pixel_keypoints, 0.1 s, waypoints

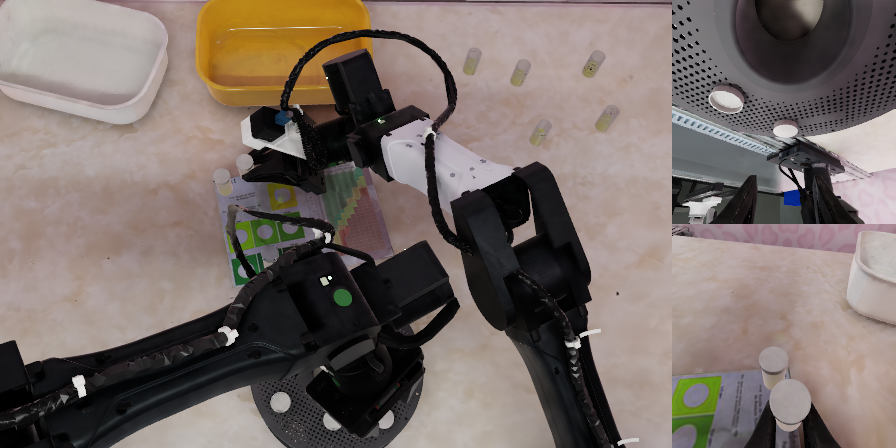R -111 -74 940, -92 24 32, -13 -94 32, 19. L 51 193 734, 29 62 73, 70 -66 28, 42. Camera 877, 2 -38 -92

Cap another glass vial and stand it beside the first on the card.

R499390510418440510417420504 L517692499570742500528813498
